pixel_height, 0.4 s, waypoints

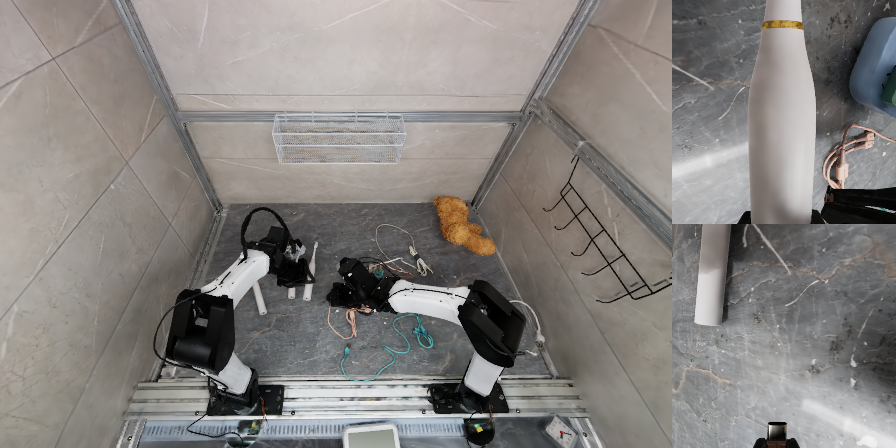R -10 810 384, -61 75 27, 80 59 15, 9. L -83 779 427, 55 83 11, 84 -54 -4, 23. Camera 886, 0 76 65, 100 -1 0

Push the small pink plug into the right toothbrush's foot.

R329300084496505505491 L314277105502497494477
